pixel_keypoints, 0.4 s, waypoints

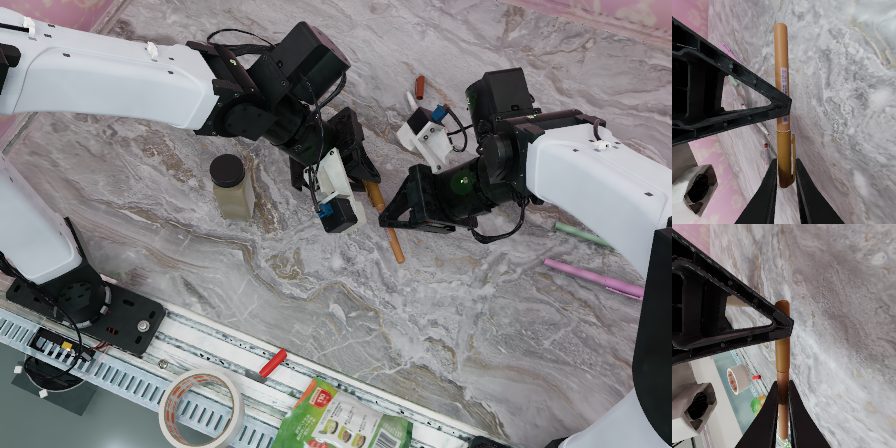R 68 -6 688, -68 28 68, 72 11 68, 10. L 39 -57 715, 66 39 64, -74 47 48, 16. Camera 703, 0 -44 -90

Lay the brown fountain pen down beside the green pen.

R635445504549491508559495498 L464368496512453505548418489
